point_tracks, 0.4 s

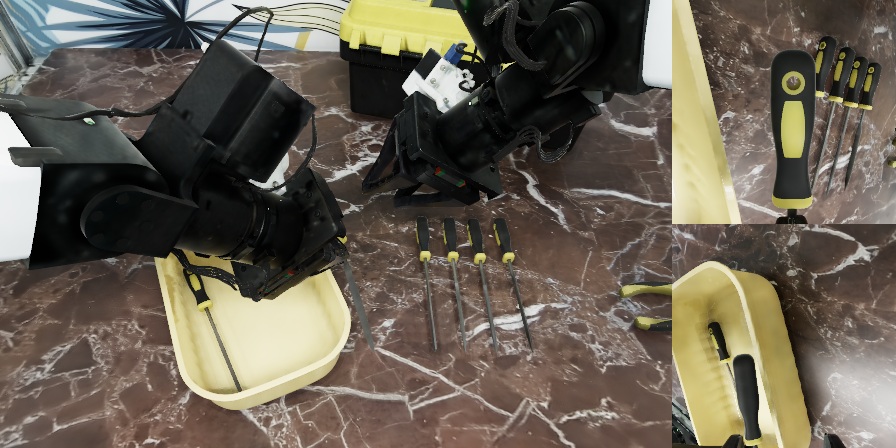R 51 -33 468, -60 39 70, 80 31 51, 38. L 0 26 454, 54 22 81, 76 -55 -36, 3. Camera 481, -1 -63 -78
0: (491.4, 123.0, 0.384)
1: (366.3, 179.1, 0.453)
2: (410.9, 199.8, 0.482)
10: (247.6, 224.1, 0.356)
11: (345.3, 245.1, 0.449)
12: (326.4, 258.1, 0.458)

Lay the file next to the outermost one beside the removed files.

0: (470.0, 127.6, 0.392)
1: (341.2, 172.7, 0.452)
2: (382.4, 196.6, 0.486)
10: (253.3, 211.2, 0.347)
11: (364.0, 227.2, 0.432)
12: (348.4, 239.1, 0.442)
